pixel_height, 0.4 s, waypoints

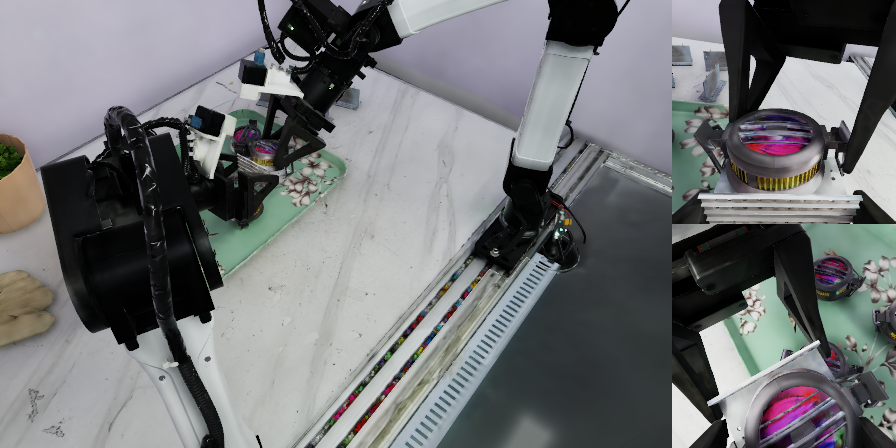R -89 503 602, -62 69 -37, -34 19 92, 71. L -122 522 570, 67 25 70, 74 -14 -66, 75. Camera 648, 1 75 66, 100 -1 0

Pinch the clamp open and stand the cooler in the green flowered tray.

R276148145499500499459 L243177128500500500460
